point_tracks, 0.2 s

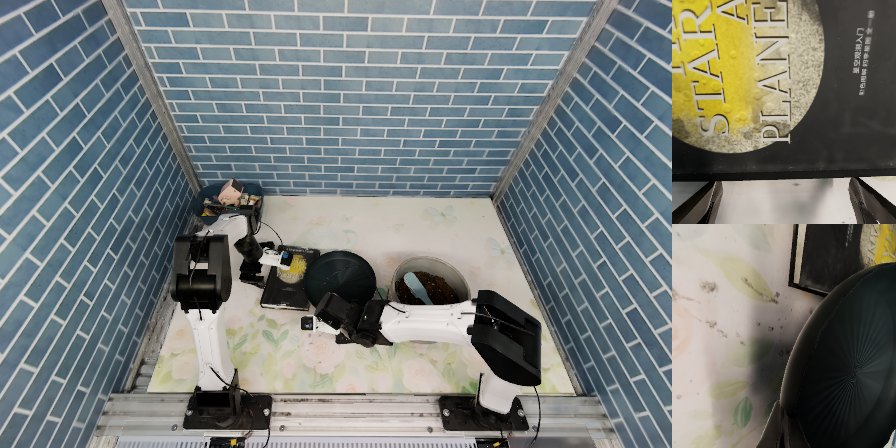R 11 256 858, -23 14 96, -3 -99 14, 3. L -224 154 986, 19 67 72, -15 75 -65, 92. Camera 889, 2 -64 -77
0: (352.0, 324.1, 0.743)
1: (340.1, 321.2, 0.857)
2: (339.9, 312.6, 0.860)
10: (250.3, 249.6, 0.900)
11: (259.8, 288.2, 0.950)
12: (270.2, 258.1, 1.023)

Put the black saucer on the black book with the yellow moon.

0: (350.7, 323.7, 0.744)
1: (339.1, 320.3, 0.858)
2: (338.9, 312.8, 0.861)
10: (234.3, 236.7, 0.845)
11: (252.7, 275.9, 0.900)
12: (255.4, 244.2, 0.972)
